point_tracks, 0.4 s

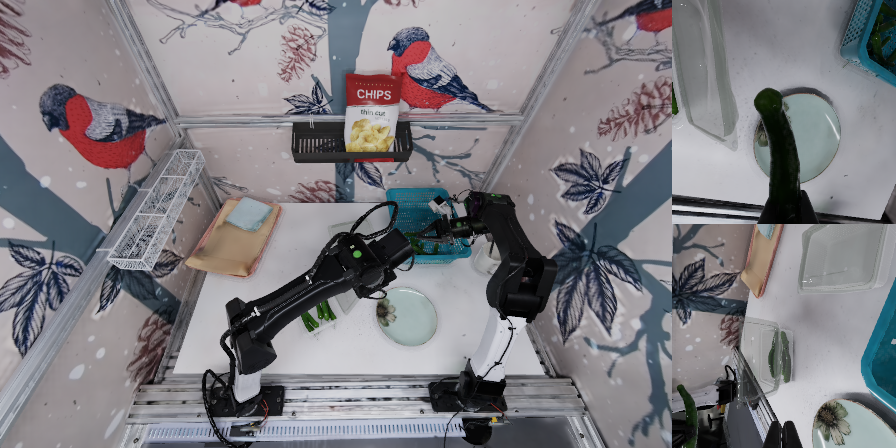R 264 37 843, -89 23 40, 46 37 81, 0. L 100 146 712, 21 29 93, 87 -49 -4, 11. Camera 898, 0 -64 -77
0: (462.8, 227.2, 0.795)
1: (420.5, 234.8, 0.835)
2: (421.9, 237.0, 0.851)
10: (369.8, 274.4, 0.600)
11: (379.5, 277.0, 0.711)
12: (369.0, 282.9, 0.713)

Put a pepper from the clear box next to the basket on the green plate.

0: (462.7, 227.2, 0.795)
1: (420.5, 234.7, 0.836)
2: (421.8, 236.9, 0.852)
10: (394.8, 280.8, 0.612)
11: (403.0, 280.9, 0.722)
12: (393.2, 286.9, 0.725)
